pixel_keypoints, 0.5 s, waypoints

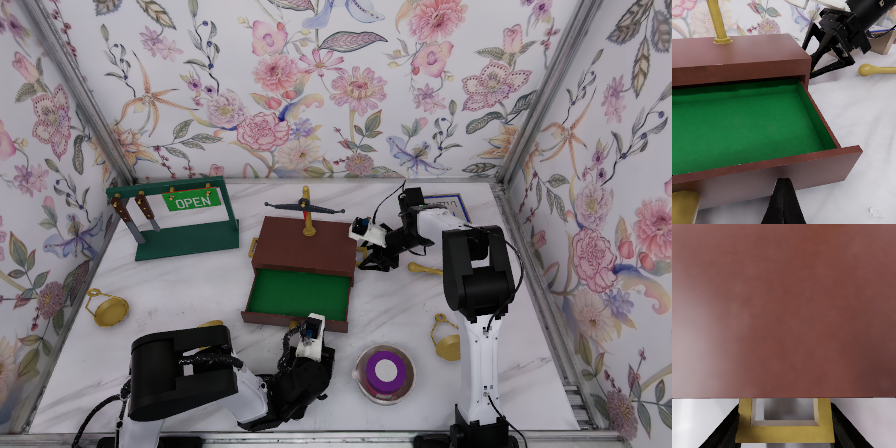R 71 85 1017, -70 39 59, 12 -76 64, 56. L -32 238 880, 27 -54 79, 96 21 -19, 0. Camera 865, 0 -64 -77

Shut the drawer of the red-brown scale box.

R564529497527572497528540494 L466721503488654502479651502
